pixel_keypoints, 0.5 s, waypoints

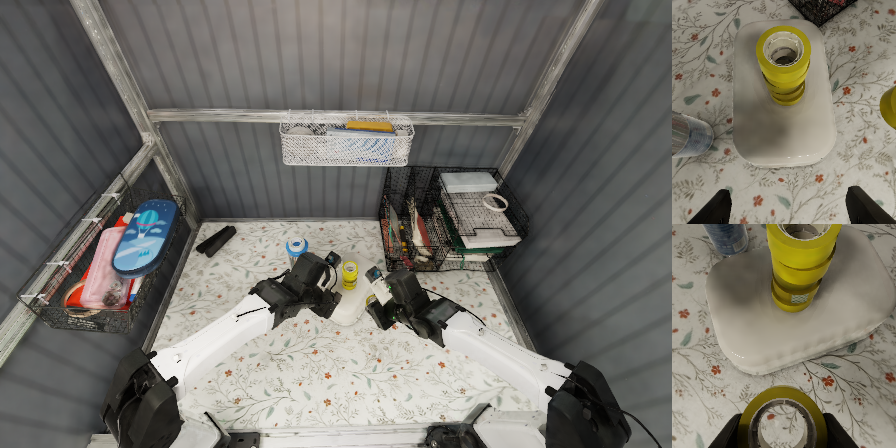R 110 226 786, -40 14 91, 80 -44 41, 46. L -27 187 765, 36 15 92, 80 46 -39, 71. Camera 871, 2 -67 -74

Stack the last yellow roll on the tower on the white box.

R554593505527591518533585493 L459622457498629461468597466
